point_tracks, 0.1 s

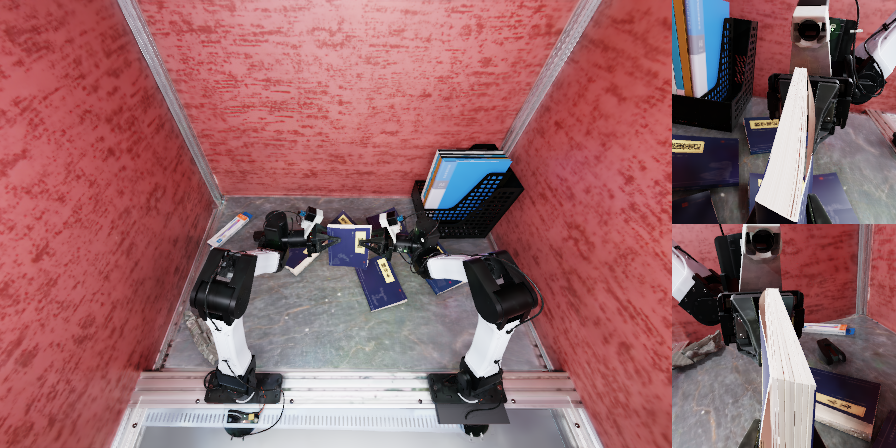R 83 49 835, -99 -11 11, 15 -68 72, 18. L 1 42 834, 100 -3 7, 8 68 -73, 19. Camera 883, 1 -63 -78
0: (402.7, 244.3, 0.822)
1: (362.6, 244.3, 0.822)
2: (363.6, 235.4, 0.849)
10: (296.9, 239.1, 0.825)
11: (336.7, 242.1, 0.820)
12: (335.7, 233.1, 0.848)

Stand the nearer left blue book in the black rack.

0: (405.5, 242.8, 0.810)
1: (365.2, 242.0, 0.811)
2: (365.4, 236.9, 0.824)
10: (297.8, 237.6, 0.821)
11: (337.4, 240.9, 0.815)
12: (337.4, 235.8, 0.828)
